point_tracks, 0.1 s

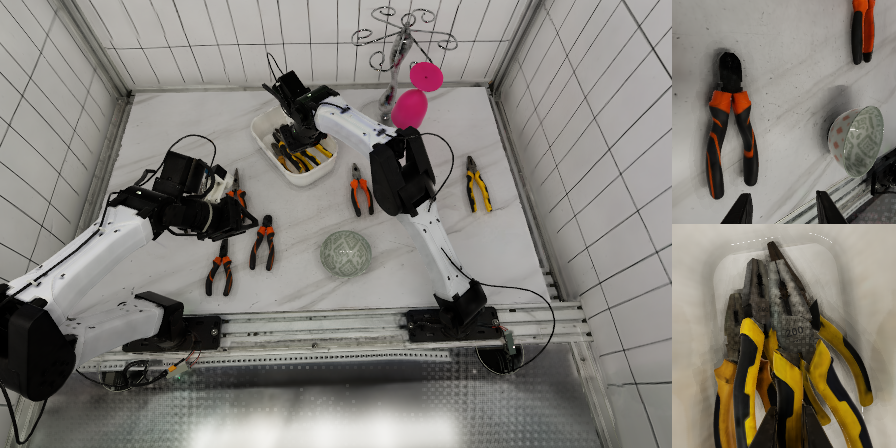R -95 -212 985, -21 9 97, 88 -41 22, 13. L -191 3 807, 57 17 80, 81 -28 -52, 35. Camera 845, 1 -47 -88
0: (305.6, 127.7, 0.868)
1: (293.9, 145.4, 0.981)
2: (305.4, 140.8, 0.988)
10: (198.4, 215.0, 0.710)
11: (255.8, 221.8, 0.792)
12: (238.2, 229.0, 0.821)

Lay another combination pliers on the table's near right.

0: (305.7, 115.6, 0.833)
1: (296.4, 132.0, 0.949)
2: (303.5, 129.1, 0.952)
10: (198.4, 215.1, 0.710)
11: (256.0, 221.8, 0.792)
12: (238.1, 229.1, 0.821)
